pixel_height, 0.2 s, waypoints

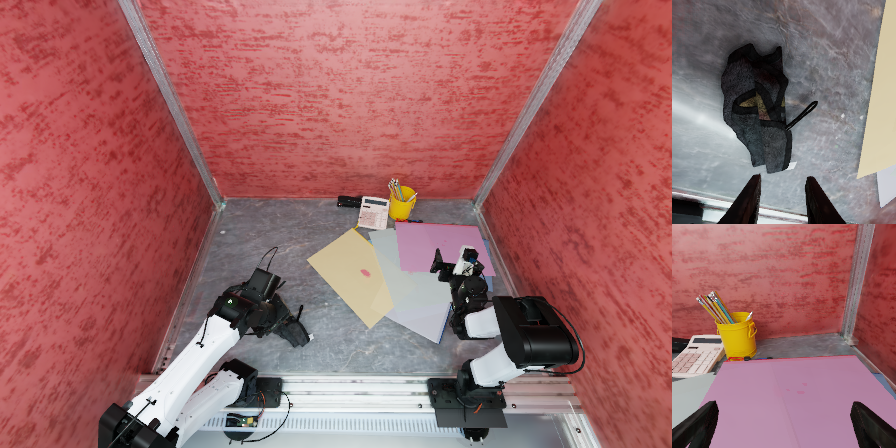R 385 749 493, 11 4 99, 99 3 -11, 91. L -152 782 299, 22 93 30, 74 -36 57, 30. Camera 897, 1 77 64, 100 -1 0

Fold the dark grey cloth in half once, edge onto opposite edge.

L280319110499499501499
